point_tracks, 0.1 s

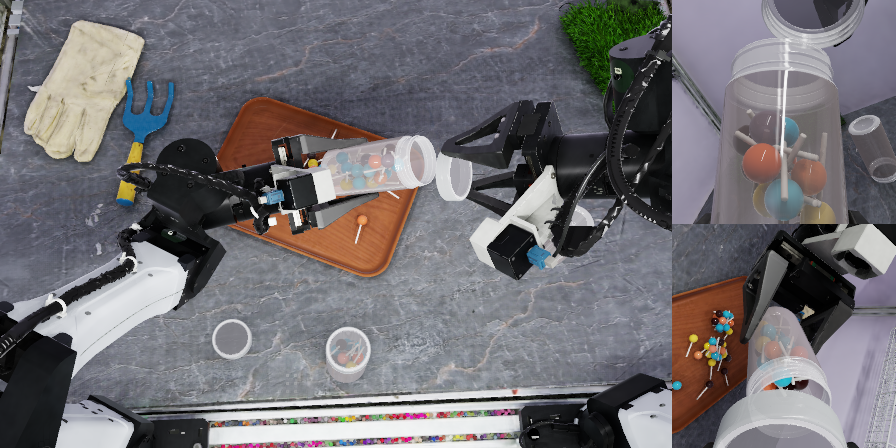R 123 -53 598, -81 -3 59, -44 -65 -62, 56. L 28 -60 677, 98 -22 4, 21 96 16, 55. Camera 864, 1 -35 -94
0: (594.3, 165.6, 0.527)
1: (475.2, 196.1, 0.622)
2: (451.0, 140.4, 0.574)
10: (254.4, 192.6, 0.672)
11: (368.7, 202.0, 0.683)
12: (355.0, 135.4, 0.671)

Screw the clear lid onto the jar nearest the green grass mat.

0: (583.9, 159.4, 0.535)
1: (461.1, 176.2, 0.616)
2: (450.1, 150.5, 0.594)
10: (254.3, 192.6, 0.672)
11: (364.9, 183.7, 0.680)
12: (358.8, 154.2, 0.675)
